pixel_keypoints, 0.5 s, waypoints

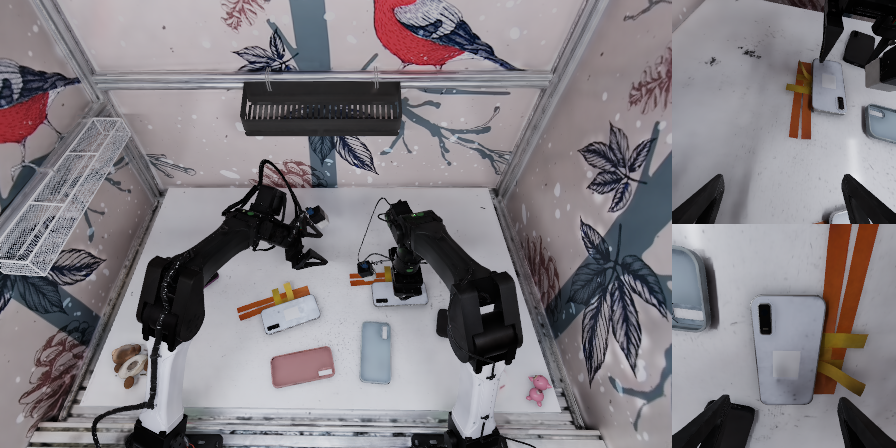R 167 149 939, 1 60 80, -3 -80 60, 83. L -42 63 962, 80 31 51, 16 71 -69, 91. Camera 912, -1 -62 -78

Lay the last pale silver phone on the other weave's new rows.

R576536457571601465565550461 L444515500487562497482511503
